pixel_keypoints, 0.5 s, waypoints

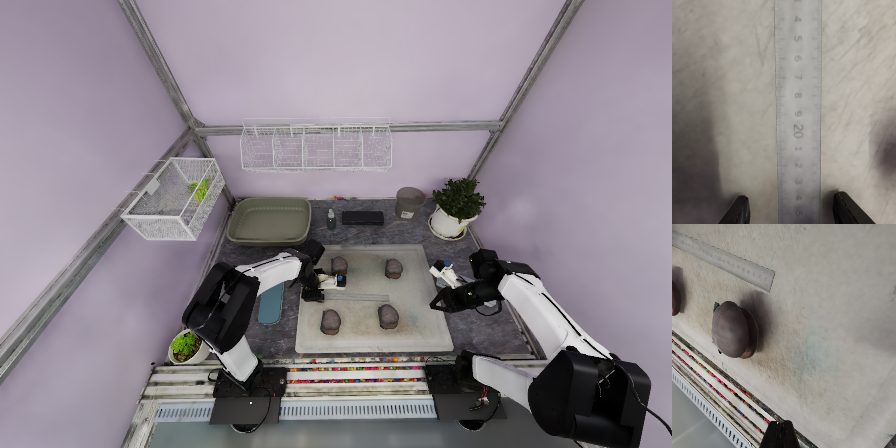R 302 250 671, -55 51 67, 81 13 57, 0. L -53 251 795, 31 62 72, -3 76 -65, 48. Camera 795, -1 -63 -77

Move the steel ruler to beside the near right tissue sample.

R635604500596622500599621500 L472579486485608504485596473
